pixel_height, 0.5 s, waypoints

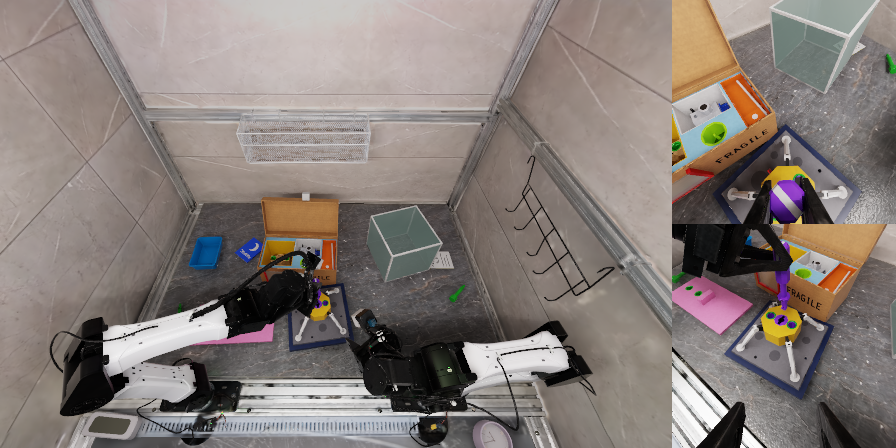R 61 695 229, -52 54 66, 79 2 61, 50. L -51 689 365, 48 59 65, 81 -1 -59, 19. Camera 905, 1 76 65, 100 -1 0

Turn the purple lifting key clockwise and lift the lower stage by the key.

R356336214502498500501 L315287205499500502481
